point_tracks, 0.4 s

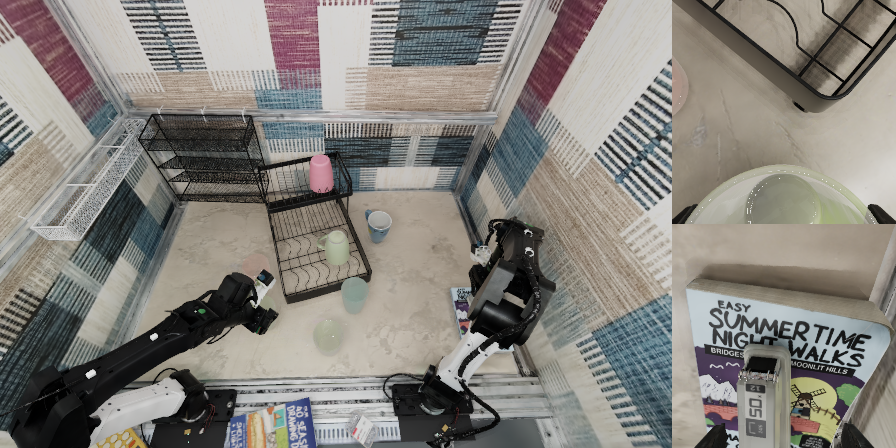R 434 196 850, 3 72 69, 100 -8 5, 59. L -207 241 835, 32 17 93, 83 43 -36, 82. Camera 882, -1 -63 -78
0: (500.0, 265.5, 0.767)
1: (471.8, 292.4, 0.849)
2: (498.3, 289.9, 0.852)
10: (237.1, 313.1, 0.723)
11: (277.1, 317.8, 0.817)
12: (250.7, 298.9, 0.853)

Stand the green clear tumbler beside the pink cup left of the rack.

0: (482.3, 272.3, 0.707)
1: (442.8, 292.4, 0.801)
2: (480.6, 286.1, 0.816)
10: (196.6, 307.4, 0.691)
11: (232.4, 300.1, 0.806)
12: (212.1, 296.5, 0.814)
